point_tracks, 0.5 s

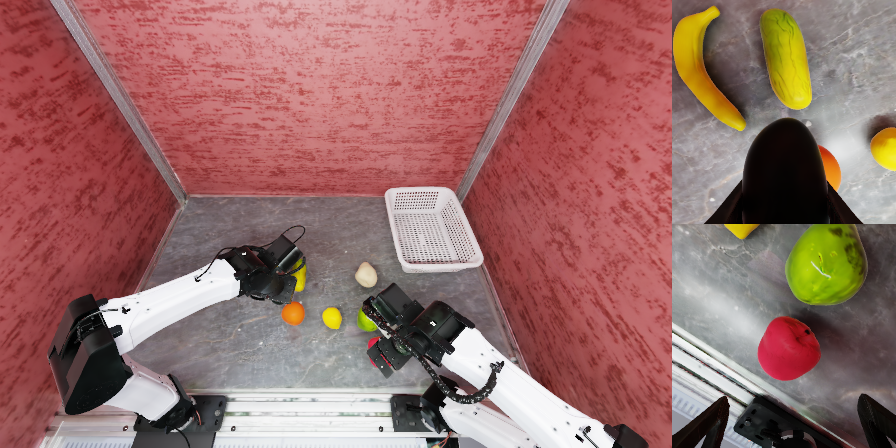R 134 297 639, -11 52 85, 77 -49 41, 90. L -149 183 730, 6 37 93, 97 19 -14, 44. Camera 800, 1 -63 -77
0: (408.5, 338.8, 0.538)
1: (375.3, 362.5, 0.617)
2: (406.4, 331.5, 0.662)
10: (269.3, 283.0, 0.619)
11: (293.2, 292.9, 0.726)
12: (271.3, 287.6, 0.735)

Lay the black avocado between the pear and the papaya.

0: (408.5, 338.7, 0.538)
1: (375.1, 362.5, 0.617)
2: (406.4, 331.3, 0.662)
10: (327.6, 254.2, 0.693)
11: (338.9, 263.5, 0.806)
12: (319.2, 262.9, 0.807)
